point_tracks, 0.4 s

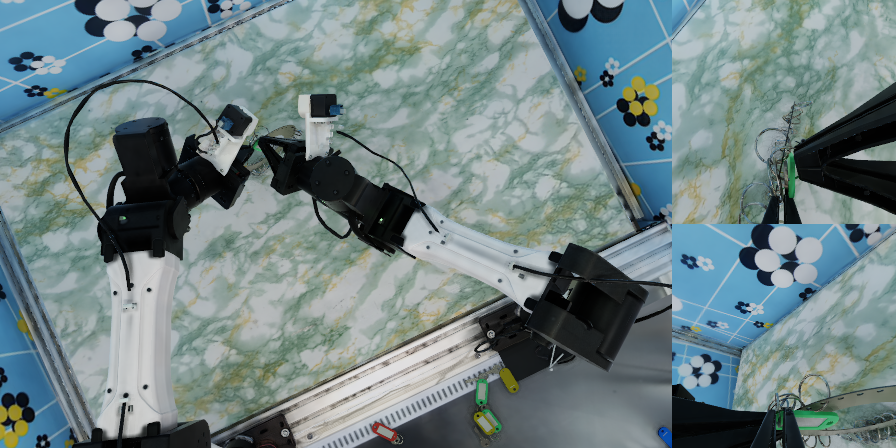R -108 -125 654, -78 -53 34, 53 -25 81, 3. L -144 -113 667, 46 -48 75, 75 65 -5, 2. Camera 815, 0 -4 -100
0: (326.1, 182.2, 0.613)
1: (262.0, 145.0, 0.645)
2: (271.8, 143.5, 0.664)
10: (191.3, 183.6, 0.578)
11: (250.7, 157.6, 0.667)
12: (240.3, 148.6, 0.668)

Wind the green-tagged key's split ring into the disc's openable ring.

0: (328.7, 180.9, 0.614)
1: (266.0, 144.2, 0.650)
2: (274.5, 143.3, 0.666)
10: (191.8, 183.4, 0.577)
11: (251.4, 157.0, 0.666)
12: (242.1, 148.8, 0.667)
